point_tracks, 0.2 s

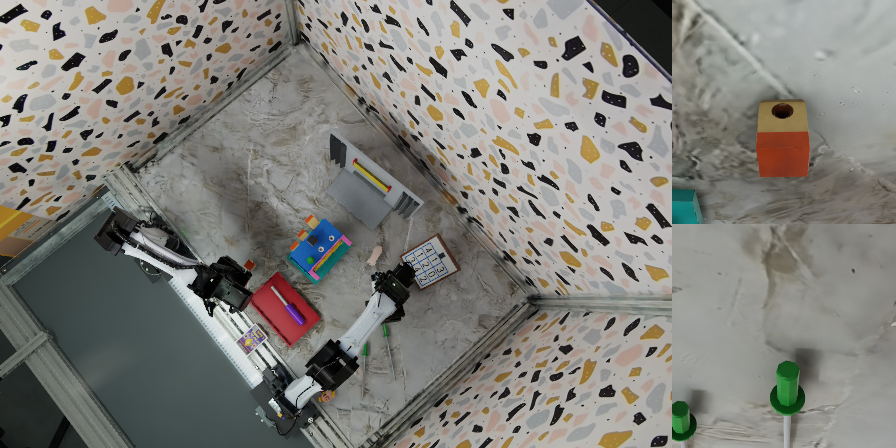R 144 286 1403, 7 55 83, 98 -18 4, 35. L -283 137 1406, 19 -11 98, -80 -59 9, 45. Camera 1508, 0 -16 -99
0: (385.0, 303.7, 1.304)
1: (375.2, 321.9, 1.402)
2: (393.4, 318.4, 1.405)
10: (224.1, 278.8, 1.289)
11: (232.5, 263.4, 1.409)
12: (249.7, 276.4, 1.403)

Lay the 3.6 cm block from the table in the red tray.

0: (384.9, 303.7, 1.304)
1: (375.0, 321.9, 1.402)
2: (393.5, 318.4, 1.405)
10: (226.9, 277.9, 1.299)
11: (235.9, 262.9, 1.420)
12: (253.0, 276.1, 1.412)
